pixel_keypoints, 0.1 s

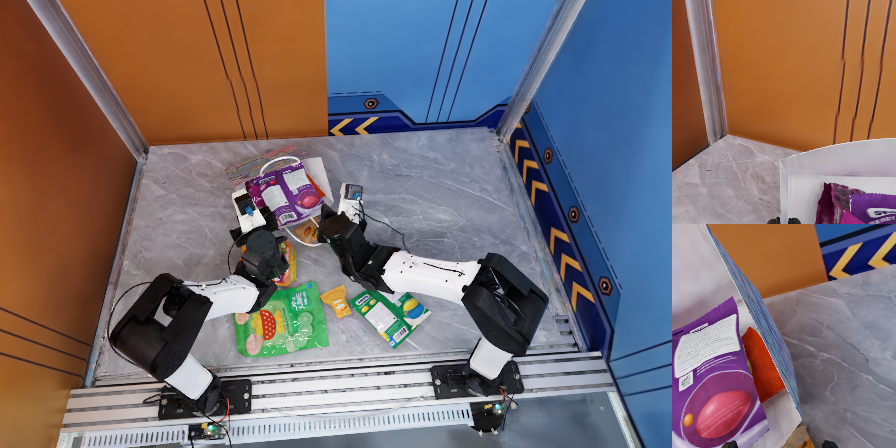R -8 -34 923, -24 -60 76, 94 6 35, 37. L -217 -50 889, -49 -77 41, 87 -42 24, 3. Camera 954, -1 -51 -86

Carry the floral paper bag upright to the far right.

R514518505482461475508456481 L427529500409465499402469501
